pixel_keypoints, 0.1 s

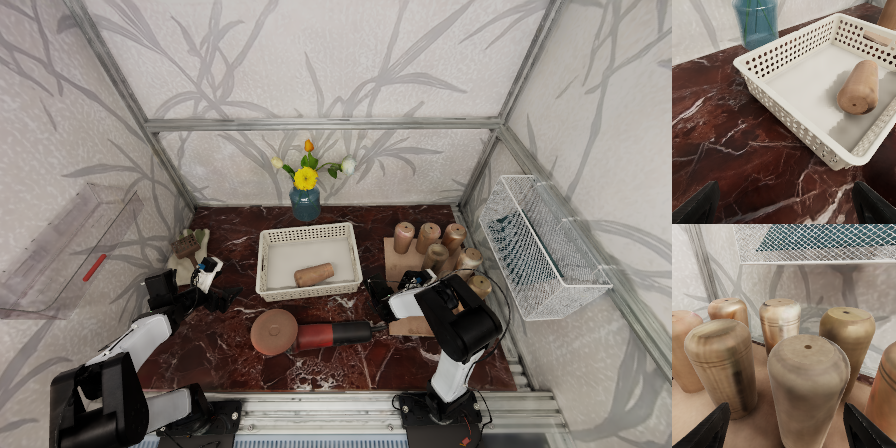R 294 185 850, 87 -33 36, 49 68 -55, 82. L -326 175 840, 53 -23 81, 80 44 -40, 95. Camera 878, -1 -65 -76

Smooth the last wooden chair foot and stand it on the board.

R556618465570567484598604476 L355613500407603498380571502
